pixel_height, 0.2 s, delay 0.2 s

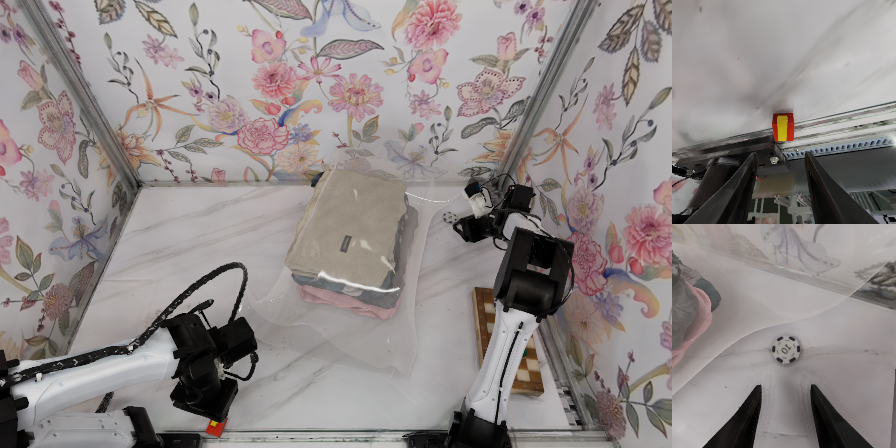R 356 843 694, -33 70 63, 91 4 42, 53. L -248 809 197, -7 98 -20, 96 1 -28, 51. Camera 876, -1 77 64, 100 1 0

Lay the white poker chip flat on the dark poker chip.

R460217040509494500501 L211412068500500500499
